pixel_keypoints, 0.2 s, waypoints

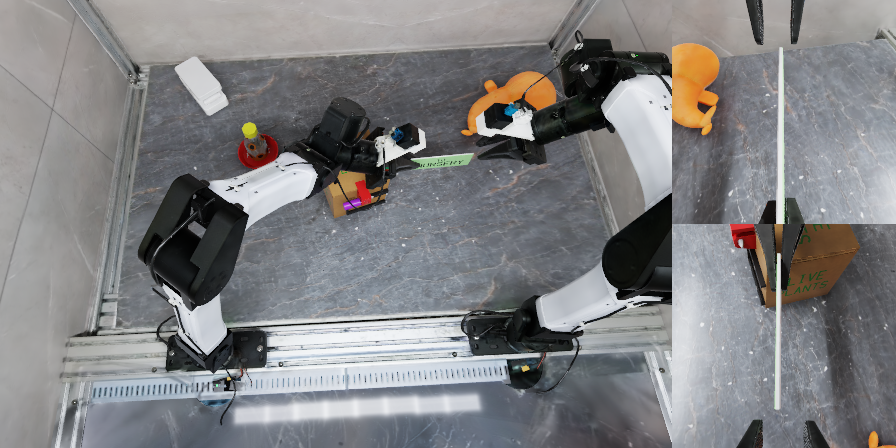R 275 -138 680, -65 21 73, -5 -97 23, 25. L 149 -119 722, 92 5 38, 4 97 -23, 3. Camera 804, -2 -34 -94

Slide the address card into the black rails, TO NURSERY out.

R710352508643406508640376506 L521399500576416501575404499
